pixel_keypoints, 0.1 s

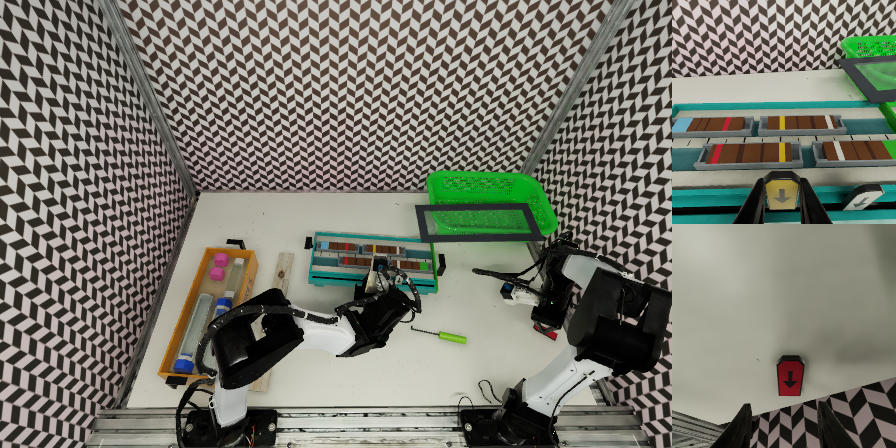R 542 254 878, 22 73 64, 57 -63 52, 40. L 100 125 860, 9 -56 82, 100 8 -6, 21. Camera 883, 1 -63 -77

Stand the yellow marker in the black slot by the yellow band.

R714610522702664519709634522 L539631510545578509533576509
